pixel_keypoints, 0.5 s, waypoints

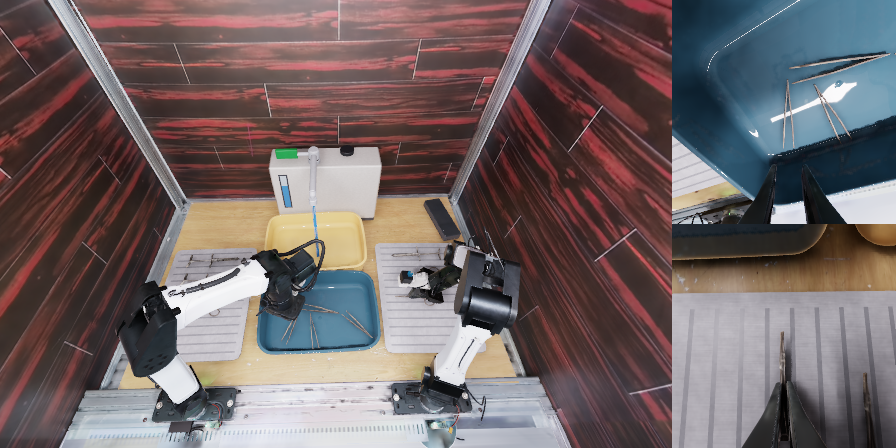R 248 229 935, -54 53 66, 3 -77 64, 7. L -138 255 817, 0 64 77, 92 29 -24, 24. Camera 894, 0 -63 -77

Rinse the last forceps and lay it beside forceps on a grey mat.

R605583499577615493575597505 L446608515460641512445631514
